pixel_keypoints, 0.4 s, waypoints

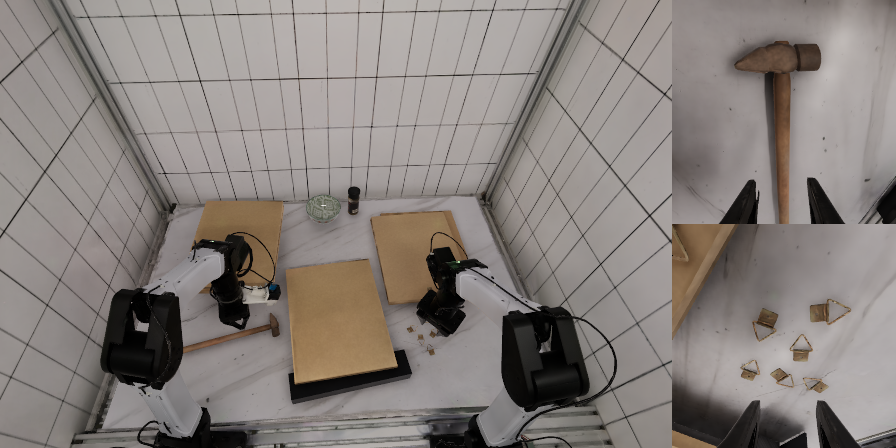R 247 265 905, -9 66 74, 74 54 -39, 43. L -246 246 898, 5 75 66, 28 62 -73, 34. Camera 919, 0 -65 -76

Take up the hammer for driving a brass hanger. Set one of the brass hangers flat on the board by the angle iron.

R611616500590640502608660503 L394599500406653503404632497
